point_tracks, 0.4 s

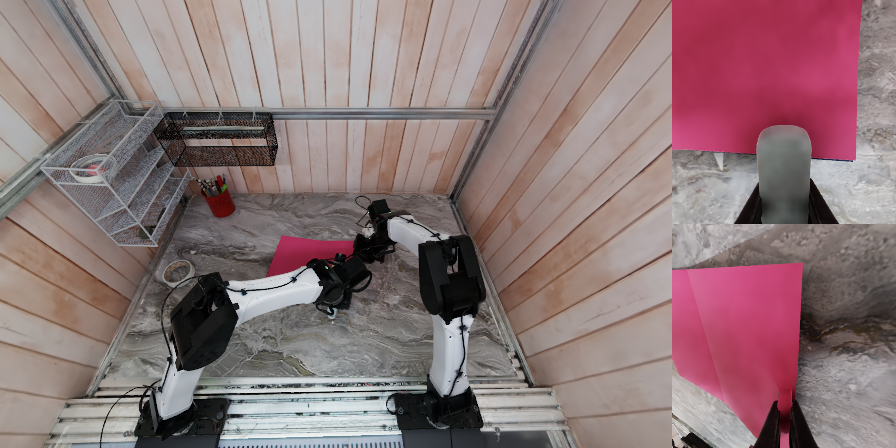R 68 118 871, -45 51 73, 87 41 25, 8. L -4 221 791, 5 36 93, 98 16 -11, 28. Camera 800, 0 -64 -77
0: (377.0, 242.9, 0.784)
1: (352.8, 257.9, 0.867)
2: (360.1, 261.2, 0.875)
10: (332.2, 292.8, 0.679)
11: (342.5, 298.8, 0.789)
12: (327.0, 295.7, 0.794)

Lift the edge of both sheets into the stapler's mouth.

0: (376.5, 245.3, 0.794)
1: (353.7, 260.5, 0.878)
2: (358.8, 262.7, 0.884)
10: (330.5, 293.7, 0.691)
11: (336.0, 300.1, 0.801)
12: (329.6, 298.9, 0.803)
